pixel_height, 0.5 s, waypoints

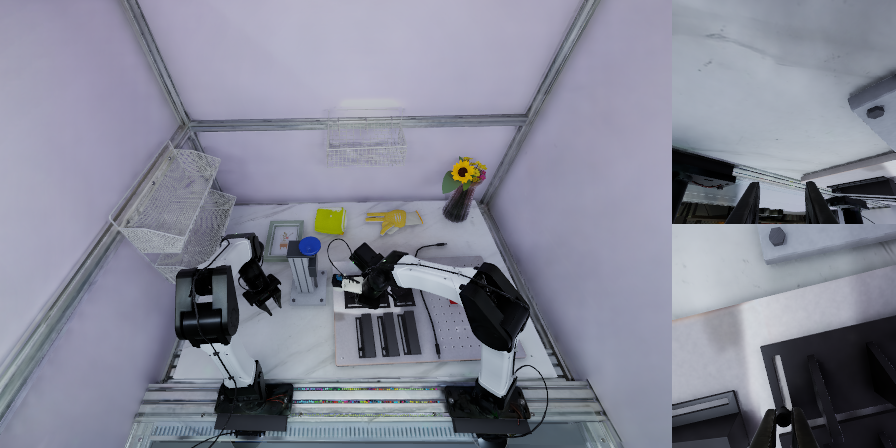R 54 822 381, -32 95 5, 19 1 98, 8. L -210 799 347, 30 90 -33, 73 1 69, 30. Camera 879, -2 76 65, 100 3 0

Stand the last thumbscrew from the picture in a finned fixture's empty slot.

R359301044500501500492 L274308080500500500500
